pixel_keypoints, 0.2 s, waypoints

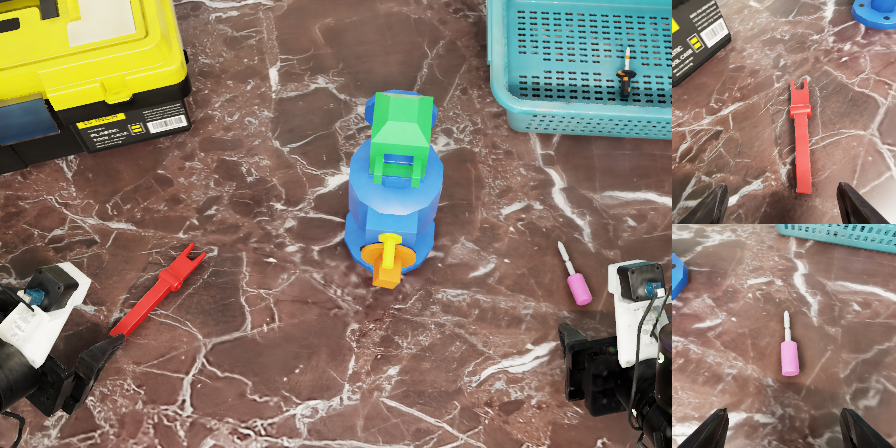R 269 105 827, -14 -42 90, 98 -17 7, 75. L -253 97 828, 46 -37 80, 78 60 -17, 75. Camera 857, -1 -41 -91

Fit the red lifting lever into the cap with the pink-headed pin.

R823764500718669500812642500 L162753505294714500226625511
